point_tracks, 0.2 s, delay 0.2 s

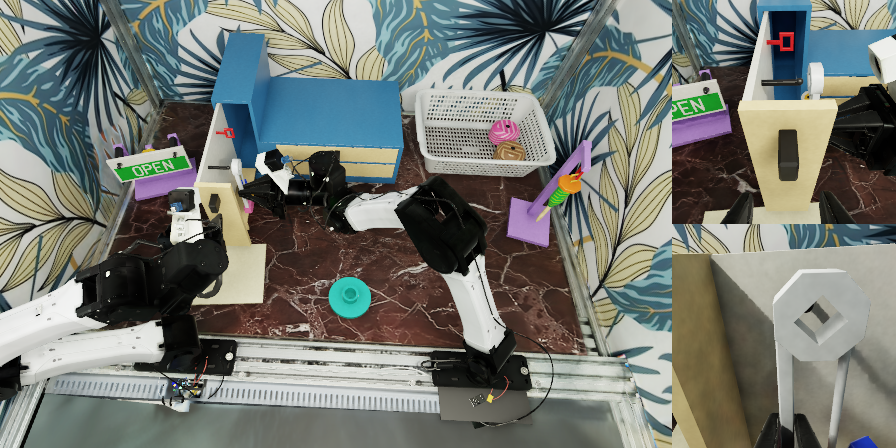R -193 -69 824, -100 -2 1, 2 -84 54, 7. L -234 -7 705, 2 -63 78, 100 3 0, 37. Camera 848, 2 -52 -86
0: (301.5, 192.5, 0.823)
1: (244.1, 196.4, 0.817)
2: (245.9, 186.4, 0.832)
10: (186.1, 267.4, 0.612)
11: (222.6, 220.4, 0.705)
12: (191.3, 219.5, 0.705)

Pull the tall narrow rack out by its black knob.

0: (300.4, 191.4, 0.815)
1: (242.5, 193.7, 0.810)
2: (243.9, 186.1, 0.820)
10: (186.2, 267.4, 0.612)
11: (222.7, 220.5, 0.705)
12: (191.2, 219.5, 0.705)
